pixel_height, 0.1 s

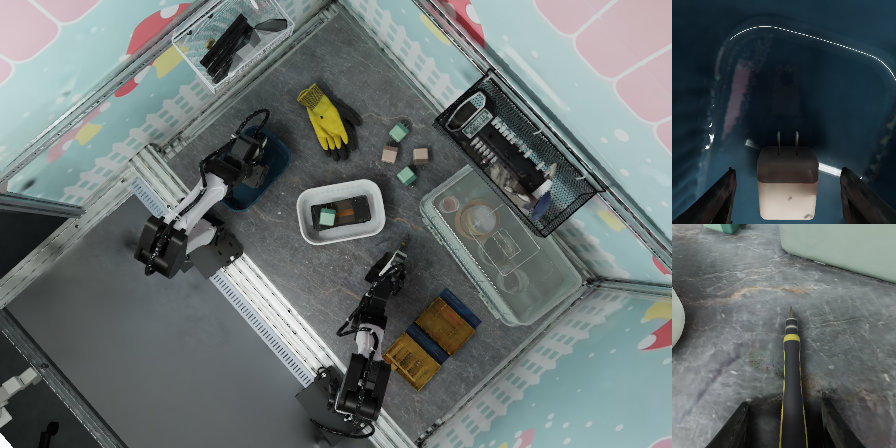R 167 1504 -25, 37 61 70, 88 1 -47, 47. L -245 1478 244, 12 97 23, 89 0 -46, 69. Camera 1517, 0 100 5, 100 0 0

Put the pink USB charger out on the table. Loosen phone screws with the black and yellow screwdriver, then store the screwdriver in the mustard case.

R393262008500500499501 L252169028499500500499
